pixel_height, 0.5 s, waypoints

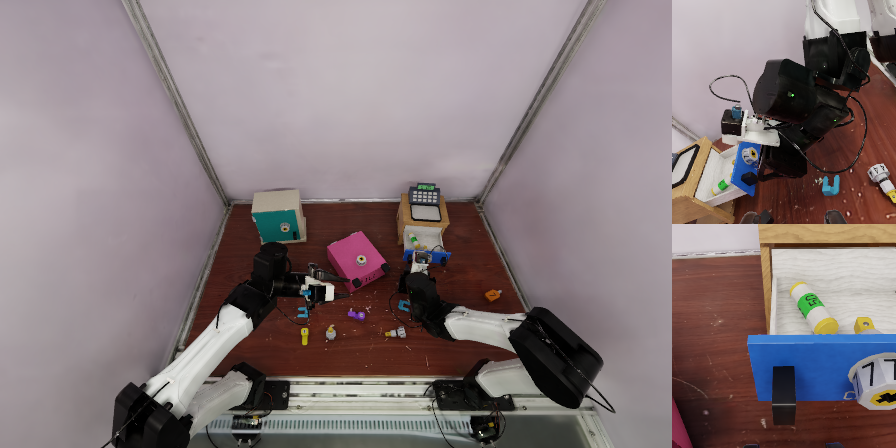R 238 765 452, 10 35 93, 99 1 -11, 27. L 9 594 300, 98 18 4, -7 57 -82, 30. Camera 873, -1 77 64, 100 2 0

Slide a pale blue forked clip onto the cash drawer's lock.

R412268112501499499501 L344287279500500500501
